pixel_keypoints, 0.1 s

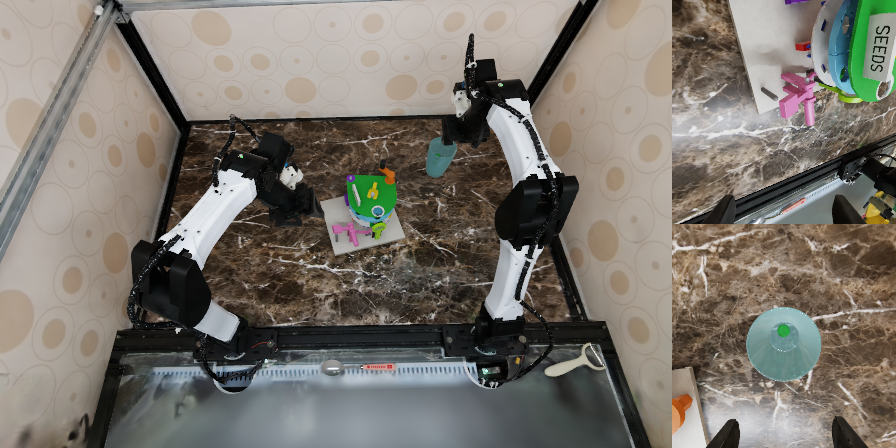R 315 -225 932, -1 10 99, 100 -9 2, 59. L -64 -16 843, 52 38 77, 85 -30 -43, 59. Camera 923, -2 -47 -88

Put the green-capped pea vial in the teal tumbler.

R638348489603377490635373490 L441457500488481498459499502
